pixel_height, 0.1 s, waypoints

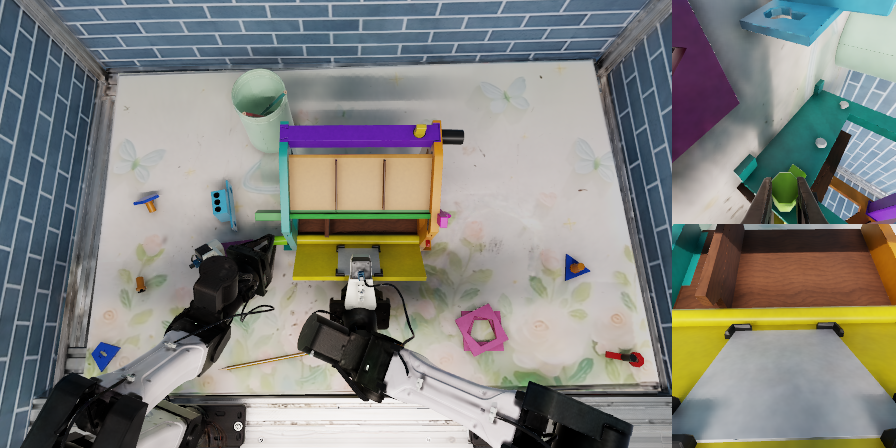R 26 806 102, 1 65 76, 100 0 -1, 14. L -148 815 179, 37 54 76, 0 -81 58, 17. Camera 868, -2 97 26, 100 2 0

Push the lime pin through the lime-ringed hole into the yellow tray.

R359282062500499501486 L269247045474501501483
